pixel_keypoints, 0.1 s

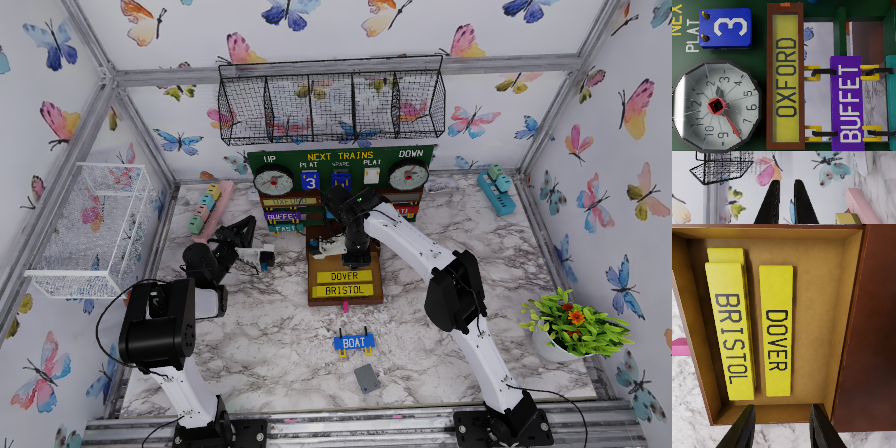R 43 95 968, -5 53 84, -3 -84 53, 39. L -215 -6 950, 44 -74 51, 2 57 82, 9. Camera 945, -2 -57 -82

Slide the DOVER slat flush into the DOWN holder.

R518526518517575515516550512 L387552500417500497414492503
